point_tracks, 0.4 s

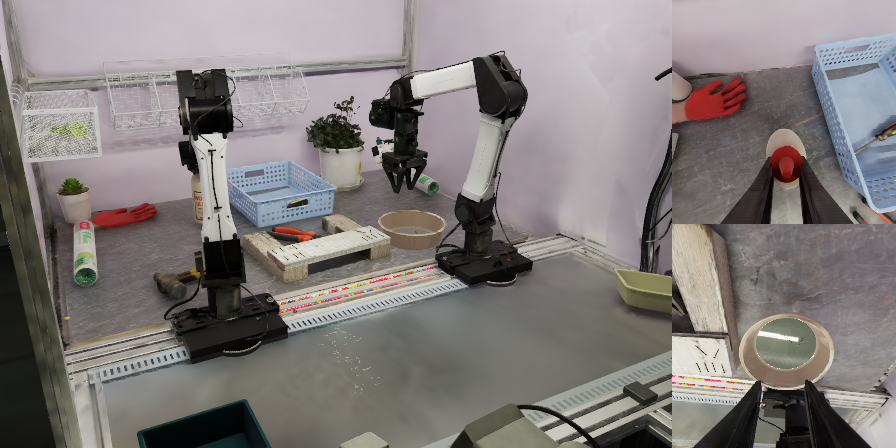R 173 -97 1434, 0 93 37, 81 -22 54, 45. L -358 -144 1476, -23 44 87, 94 -13 31, 26. Camera 587, 0 -93 -38
0: (405.5, 140.1, 1.389)
1: (393.9, 188.6, 1.416)
2: (412.8, 183.9, 1.451)
10: (201.1, 143.5, 1.371)
11: (209.0, 168.2, 1.483)
12: (191.2, 170.0, 1.468)

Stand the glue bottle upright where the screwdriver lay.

0: (405.5, 140.1, 1.389)
1: (394.0, 188.6, 1.416)
2: (412.8, 183.9, 1.451)
10: (210.6, 146.3, 1.366)
11: (213.2, 170.3, 1.475)
12: (205.5, 171.0, 1.469)
